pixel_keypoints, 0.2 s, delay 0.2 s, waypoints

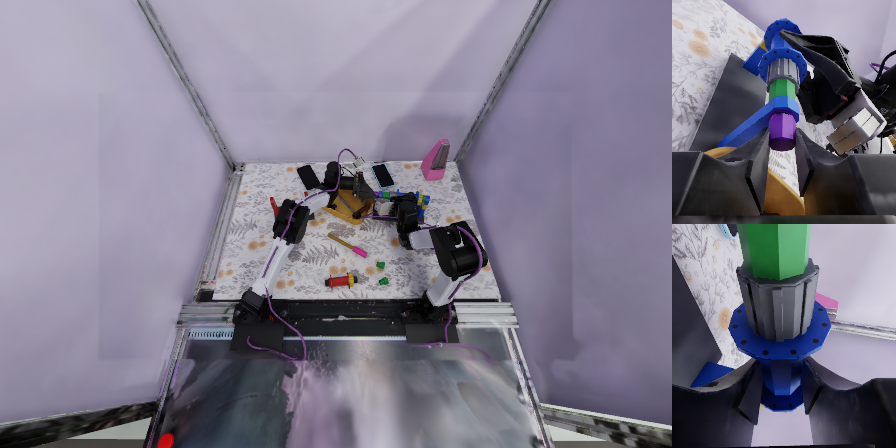R 303 -110 1026, 10 -70 71, 1 -71 -70, 34. L 159 -125 1037, 99 11 -8, -11 31 -94, 25. Camera 958, -2 -51 -86

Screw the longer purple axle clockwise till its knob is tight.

R576490500572463489573458512 L509451498538458515537452484
